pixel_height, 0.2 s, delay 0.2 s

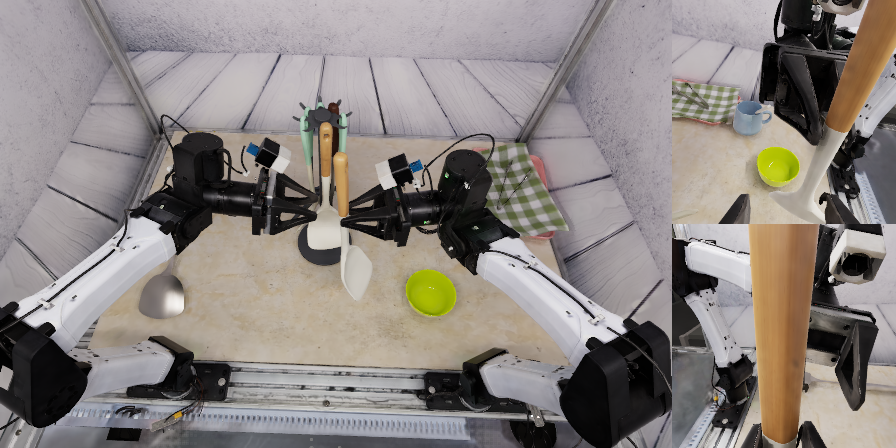R 28 487 342, -99 2 -11, -11 4 99, 18. L -38 502 372, 99 14 -2, 1 -21 -98, 39. Camera 825, 1 83 56, 100 -2 0

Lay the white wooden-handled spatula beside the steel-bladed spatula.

R350215347502499501482 L332227297518534481505
